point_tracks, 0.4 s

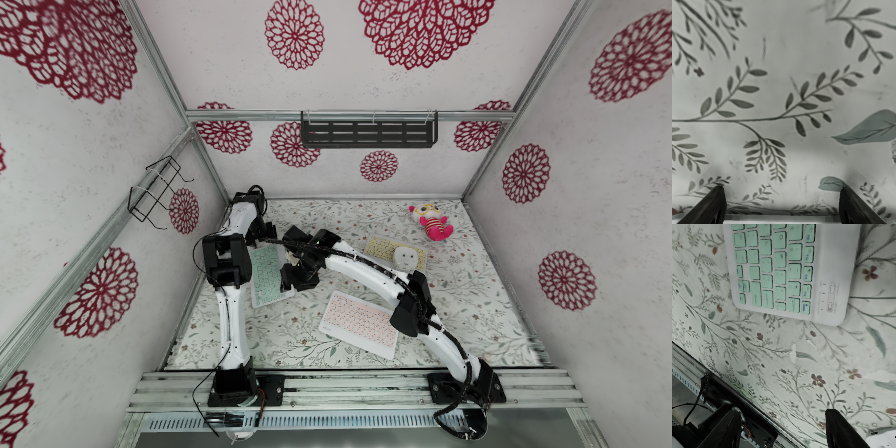R -140 201 719, -48 67 57, 82 12 56, 50. L -297 77 956, -3 59 81, 95 -23 20, 70. Camera 798, 0 -64 -77
0: (306.9, 266.7, 0.651)
1: (280.2, 288.9, 0.699)
2: (301.2, 287.9, 0.738)
10: (257.4, 225.8, 0.859)
11: (275.4, 240.1, 0.966)
12: (253.2, 245.4, 0.947)

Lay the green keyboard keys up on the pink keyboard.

0: (307.6, 267.5, 0.658)
1: (281.7, 289.8, 0.706)
2: (302.4, 288.9, 0.744)
10: (257.0, 224.5, 0.856)
11: (275.0, 238.3, 0.964)
12: (253.1, 243.8, 0.945)
